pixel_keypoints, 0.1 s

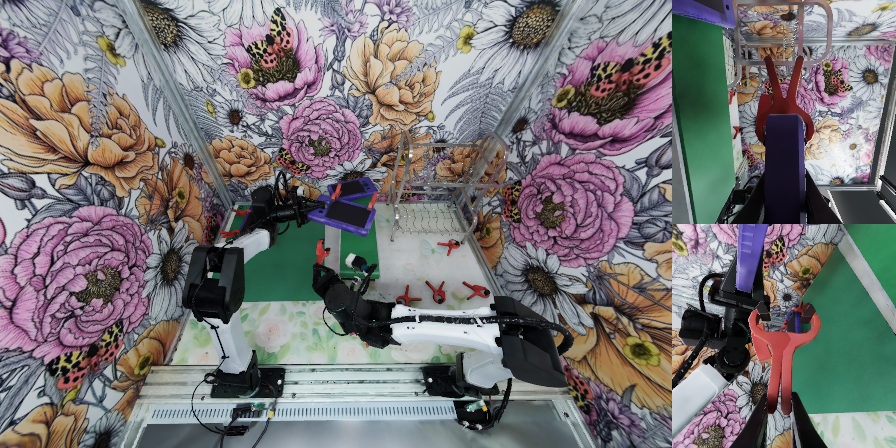R -49 128 629, -48 -50 72, 39 61 69, 19. L -50 -56 731, 97 -18 14, 0 -64 -77, 22. Camera 796, 0 -65 -76

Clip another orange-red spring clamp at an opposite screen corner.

R495606479476549473477554456 L449484500485472512485478489
